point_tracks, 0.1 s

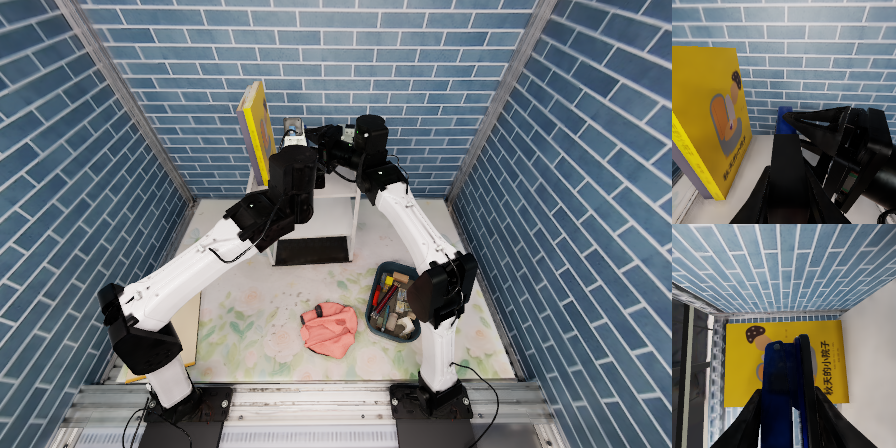R -76 -210 629, -86 -39 33, -1 65 76, 43. L -81 -158 571, -7 -70 71, 100 -5 4, 27. Camera 802, 1 -64 -77
0: (347.2, 155.3, 0.590)
1: (304.7, 129.3, 0.605)
2: (306.8, 151.8, 0.653)
10: (299.0, 186.4, 0.486)
11: (311.2, 154.7, 0.572)
12: (290.5, 155.6, 0.570)

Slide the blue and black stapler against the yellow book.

0: (347.2, 155.3, 0.590)
1: (304.1, 122.7, 0.593)
2: (307.3, 157.2, 0.666)
10: (298.9, 186.4, 0.486)
11: (305.2, 155.0, 0.571)
12: (296.5, 155.4, 0.571)
